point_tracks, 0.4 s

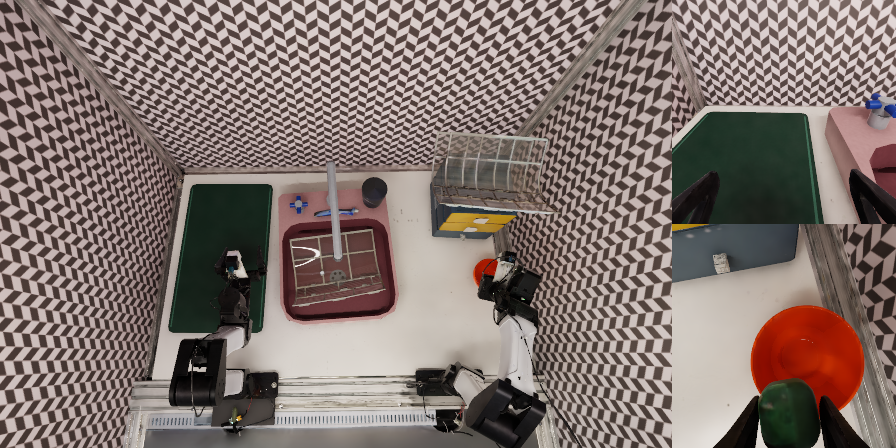R 464 174 1050, 13 -16 98, 97 22 -10, 40. L -280 81 1050, -5 -89 44, 100 -5 1, 93. Camera 1150, 0 -35 -94
0: (503.6, 296.2, 0.933)
1: (480.0, 279.5, 1.053)
2: (500.3, 284.2, 1.047)
10: (240.2, 289.8, 0.997)
11: (261.8, 249.8, 1.051)
12: (224.0, 251.9, 1.050)

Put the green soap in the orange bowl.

0: (511.6, 292.6, 0.919)
1: (492.7, 273.5, 1.037)
2: (509.2, 278.5, 1.030)
